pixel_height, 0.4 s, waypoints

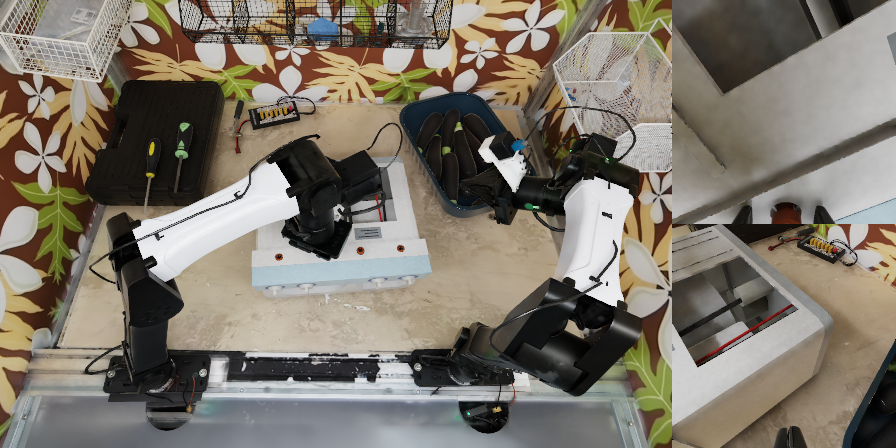R 250 585 398, -72 50 47, 55 1 83, 0. L -23 645 294, 2 100 0, 91 -1 -41, 30. Camera 834, 1 88 48, 100 -1 0

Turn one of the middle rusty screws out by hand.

R468186248500500500500 L319250195503621502501
